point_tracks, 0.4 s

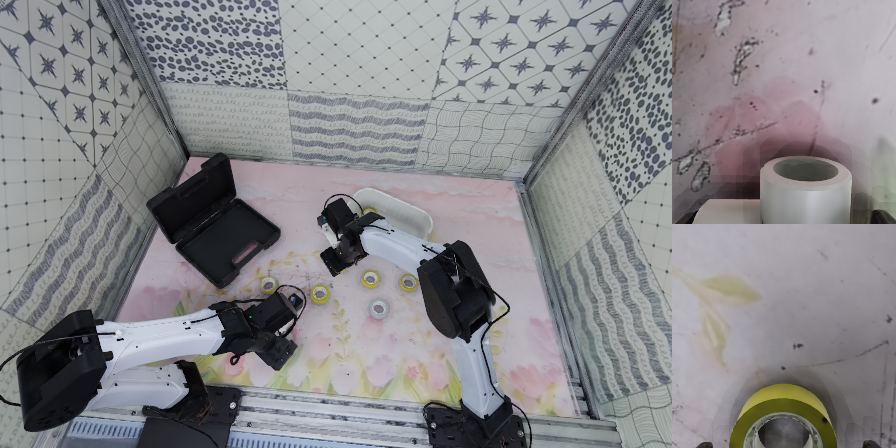R 12 99 973, -19 34 92, 82 -47 34, 62. L -141 281 859, 18 38 91, 76 53 -37, 80. Camera 886, 1 -57 -82
0: (350.2, 247.9, 0.863)
1: (327.8, 268.2, 0.959)
2: (352.4, 253.0, 0.987)
10: (257.8, 337.5, 0.750)
11: (291.8, 356.0, 0.840)
12: (262.5, 328.4, 0.878)

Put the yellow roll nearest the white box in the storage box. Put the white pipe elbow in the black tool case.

0: (349.8, 249.2, 0.872)
1: (328.8, 269.0, 0.970)
2: (351.2, 254.8, 0.996)
10: (258.4, 336.2, 0.750)
11: (290.6, 352.9, 0.843)
12: (264.8, 328.3, 0.876)
